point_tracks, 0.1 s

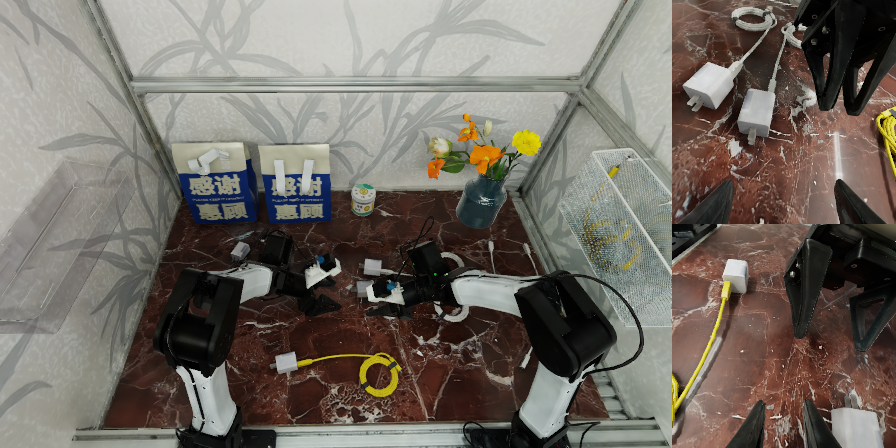R 82 203 876, -86 37 36, -17 -86 48, 28. L -7 179 908, 84 29 45, 17 64 -75, 72. Camera 875, 1 -63 -77
0: (415.8, 292.0, 0.834)
1: (372.0, 316.8, 0.865)
2: (367.7, 297.6, 0.888)
10: (290.6, 284.3, 0.854)
11: (336.6, 309.6, 0.874)
12: (330.5, 281.0, 0.942)

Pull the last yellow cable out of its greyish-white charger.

0: (392.0, 308.5, 0.792)
1: (350.5, 337.9, 0.826)
2: (346.2, 318.0, 0.854)
10: (263.6, 303.4, 0.792)
11: (314.1, 328.4, 0.816)
12: (309.5, 293.9, 0.879)
